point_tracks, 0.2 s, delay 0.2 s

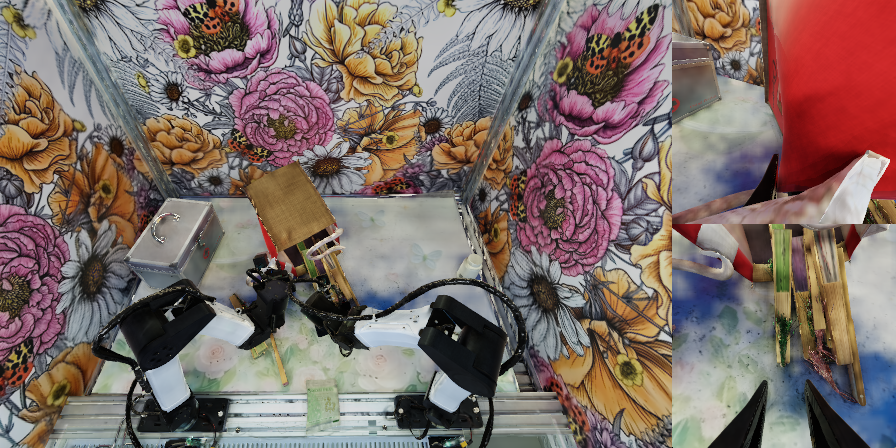R -22 246 877, -19 3 98, 95 -26 19, 38. L -175 120 901, -11 -63 77, 97 -25 -7, 9. Camera 878, 0 -65 -76
0: (336.3, 322.9, 0.759)
1: (318.6, 314.0, 0.871)
2: (338.1, 307.6, 0.882)
10: (274.1, 298.7, 0.808)
11: (280.7, 264.0, 0.900)
12: (271.1, 266.4, 0.902)

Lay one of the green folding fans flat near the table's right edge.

0: (334.9, 321.6, 0.757)
1: (316.3, 312.0, 0.868)
2: (336.2, 305.6, 0.880)
10: (274.1, 299.3, 0.810)
11: (279.4, 265.5, 0.903)
12: (272.8, 267.0, 0.904)
